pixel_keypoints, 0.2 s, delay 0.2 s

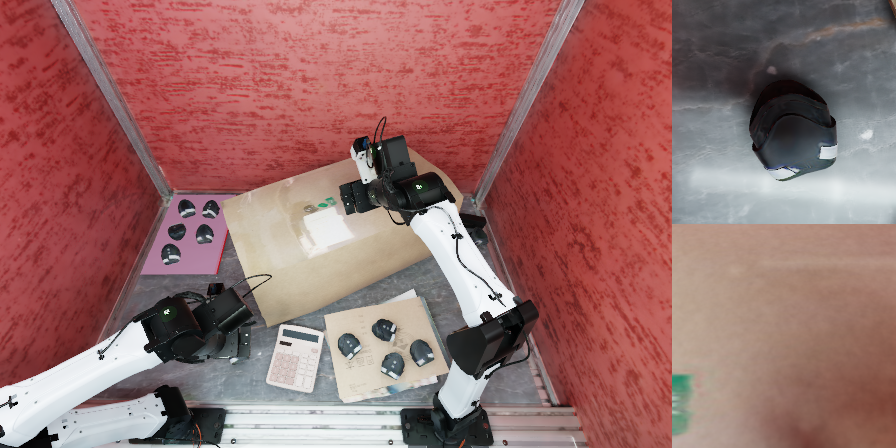R 57 -76 766, -33 -11 94, 91 -32 28, 80. L -250 264 727, -5 38 92, 100 -6 7, 90. Camera 878, 1 -64 -77

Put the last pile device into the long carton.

R548453500504462499544442501 L386703547424667552375686549
